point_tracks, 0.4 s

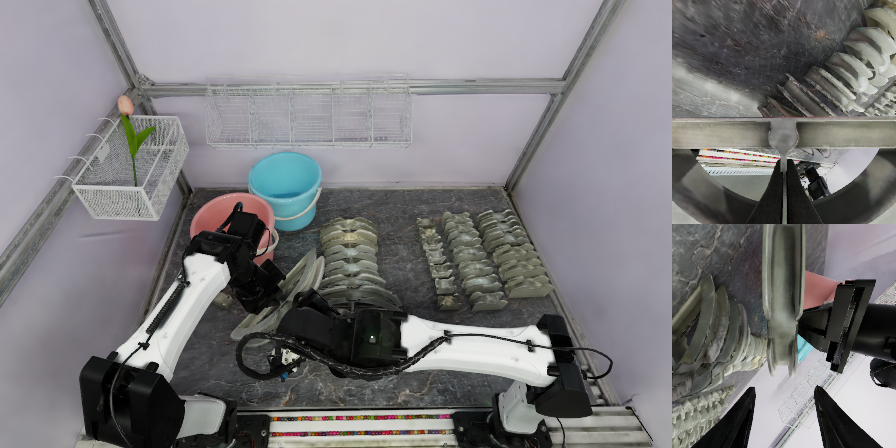R -52 161 667, -36 -18 92, -64 -67 -38, 56. L -124 169 758, 39 52 76, 68 -72 14, 5. Camera 864, 0 -64 -77
0: (330.2, 335.6, 0.557)
1: (321.9, 317.1, 0.681)
2: (296.1, 294.7, 0.653)
10: (249.0, 277.8, 0.667)
11: (284.4, 295.4, 0.759)
12: (276.6, 303.7, 0.756)

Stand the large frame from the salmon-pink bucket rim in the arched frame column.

0: (326.9, 332.8, 0.569)
1: (318.1, 315.6, 0.693)
2: (292.6, 293.1, 0.663)
10: (249.0, 277.7, 0.666)
11: (283.6, 296.1, 0.759)
12: (277.2, 302.8, 0.756)
